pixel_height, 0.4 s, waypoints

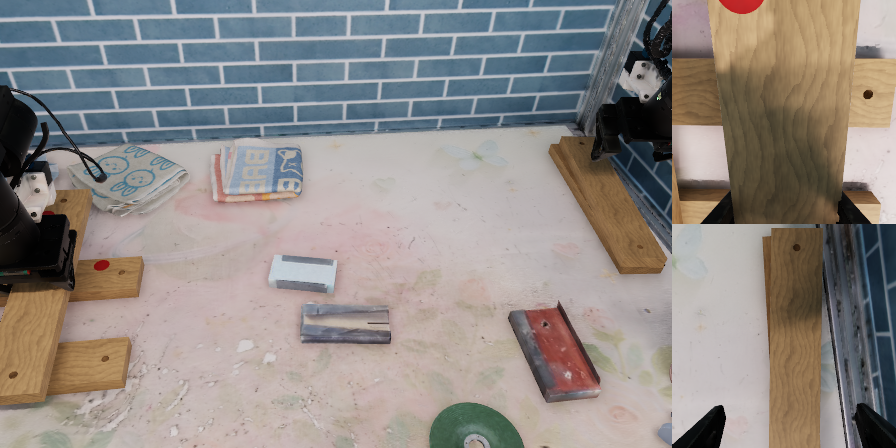R 425 441 665, -1 90 43, 100 0 2, 87. L -324 487 440, -5 97 24, 99 2 13, 58. Camera 561, 2 66 75, 100 -3 0

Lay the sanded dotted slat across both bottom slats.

R628160105499503499501 L043299064492500497460
